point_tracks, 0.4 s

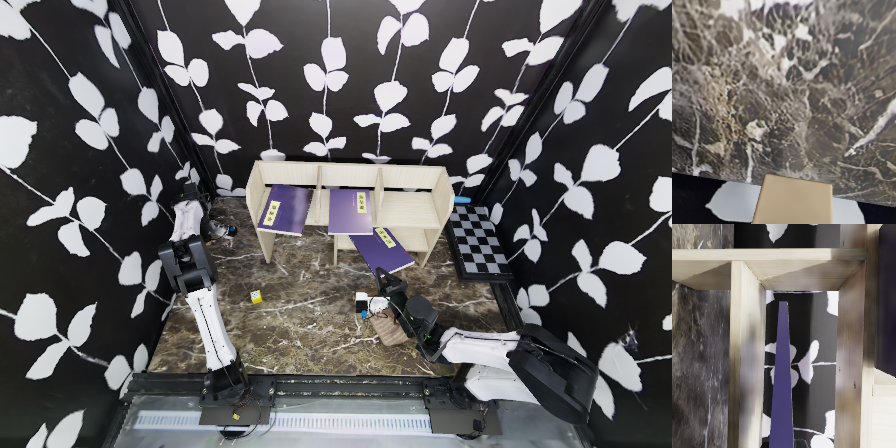R 129 145 809, -40 -66 64, 0 -69 -72, 9. L -486 50 1014, -28 48 83, 0 87 -49, 31. Camera 893, 2 -63 -78
0: (401.9, 307.8, 0.733)
1: (379.1, 275.7, 0.820)
2: (380.2, 270.2, 0.799)
10: (200.3, 221.9, 0.914)
11: (203.1, 243.7, 1.001)
12: (206.4, 231.4, 1.027)

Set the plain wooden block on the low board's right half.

0: (410.3, 328.6, 0.664)
1: (388.4, 288.6, 0.749)
2: (390.0, 284.7, 0.734)
10: (197.3, 222.8, 0.842)
11: (206.9, 238.2, 0.949)
12: (208.0, 232.8, 0.956)
